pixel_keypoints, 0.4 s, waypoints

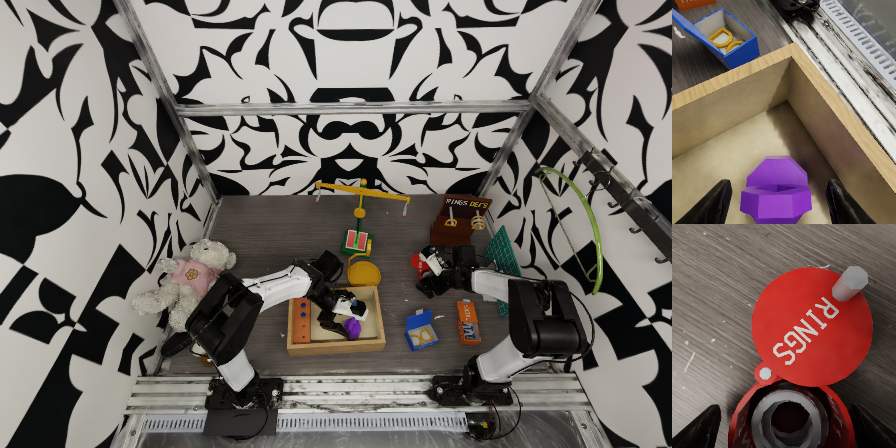R 318 189 976, -30 19 94, 83 -44 35, 87. L 44 287 821, 64 70 32, -46 68 -57, 63. Camera 903, 0 -62 -78

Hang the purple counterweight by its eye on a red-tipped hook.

R620580477583593478607567482 L488609500512659511519636489
